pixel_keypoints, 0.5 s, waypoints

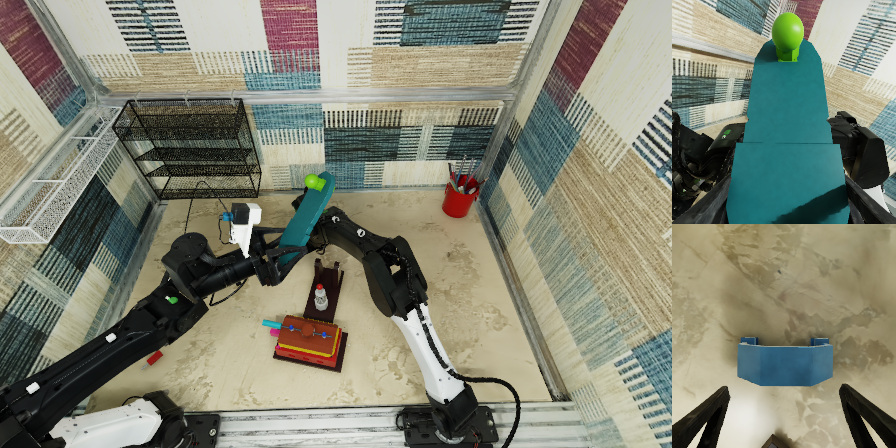R -74 60 1029, -19 26 95, 88 -39 28, 92. L -85 35 658, 87 -38 31, 46 41 -79, 78. Camera 881, -2 -63 -77

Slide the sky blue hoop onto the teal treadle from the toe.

R480512511456534509492512511 L398565499462537525452518476
